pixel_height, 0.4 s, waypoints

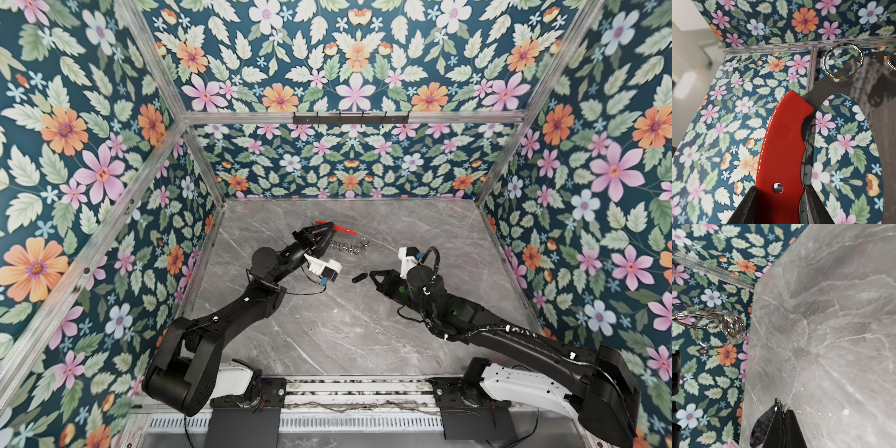R 103 683 373, -63 41 66, 58 82 4, 1. L -18 567 446, 79 -26 55, 17 96 22, 29. Camera 894, 0 77 63, 100 1 0

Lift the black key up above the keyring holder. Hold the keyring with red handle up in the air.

R373266241508503507499 L330229328500500500471
